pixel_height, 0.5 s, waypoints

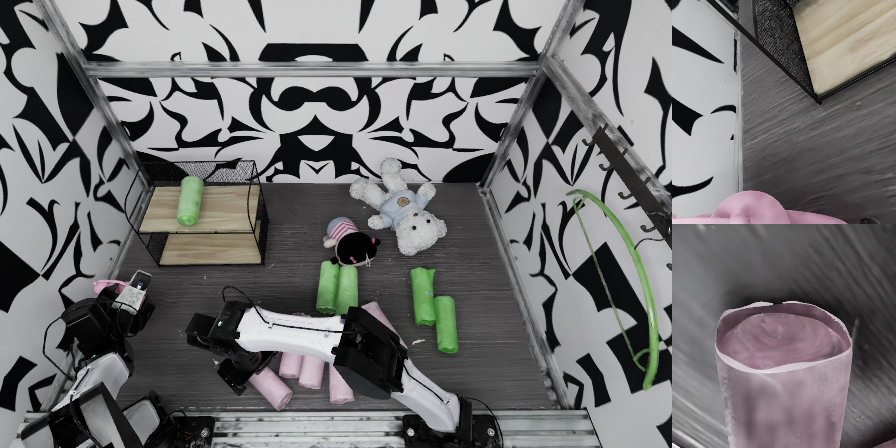R -170 852 246, 1 100 -1, 64 0 77, 69. L -484 803 412, -20 43 88, 80 60 -10, 65. Camera 899, 1 79 62, 100 -2 0

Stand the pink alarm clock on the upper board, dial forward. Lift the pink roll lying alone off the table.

R257373012501501500439 L132293092503497500435
